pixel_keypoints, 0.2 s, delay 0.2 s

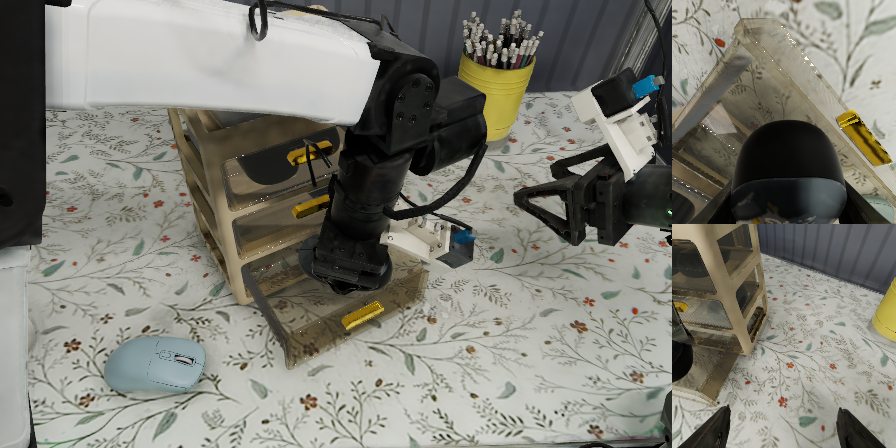R 227 -43 514, -63 -17 76, 73 -45 51, 72. L 13 41 534, -11 55 83, -21 80 -56, 62. Camera 497, 1 -71 -70

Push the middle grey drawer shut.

R836462500687466502727417498 L531473570497592570525526549
